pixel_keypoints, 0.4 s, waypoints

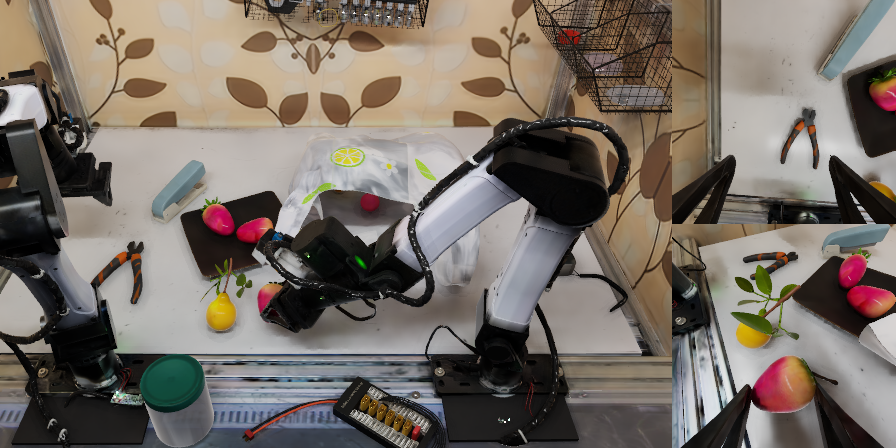R -93 124 932, -69 26 67, 46 -57 69, 60. L -438 -39 981, -2 51 86, 100 -5 6, 92. Camera 756, 0 -76 -65

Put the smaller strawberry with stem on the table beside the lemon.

R467610527407654525431607521 L217402500277464500210468500
